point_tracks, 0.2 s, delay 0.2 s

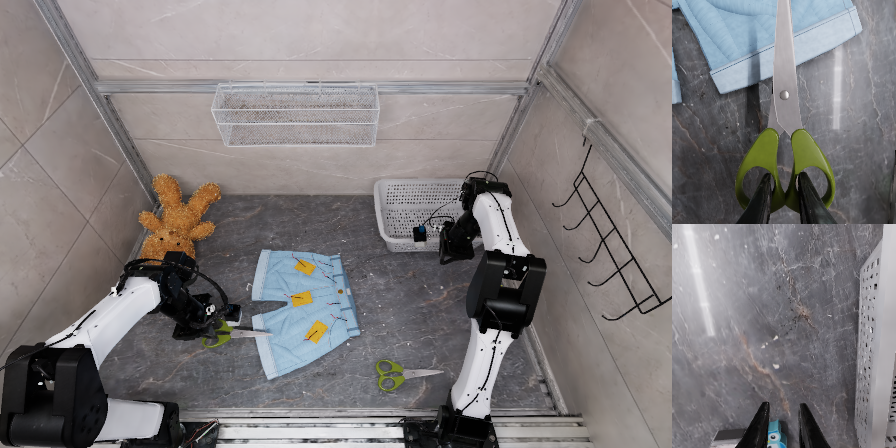R 289 90 910, -21 62 75, 8 -76 65, 23. L -299 260 824, 29 63 72, -2 75 -66, 19. Camera 883, 1 -65 -76
0: (465.8, 230.2, 0.820)
1: (444.6, 264.1, 0.896)
2: (442.7, 251.0, 0.924)
10: (182.3, 308.5, 0.738)
11: (210.7, 338.8, 0.811)
12: (214.9, 323.3, 0.837)

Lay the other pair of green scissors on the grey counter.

0: (465.8, 230.2, 0.820)
1: (444.6, 264.0, 0.897)
2: (442.7, 251.2, 0.924)
10: (214.1, 300.2, 0.739)
11: (241.7, 325.2, 0.822)
12: (242.8, 317.4, 0.834)
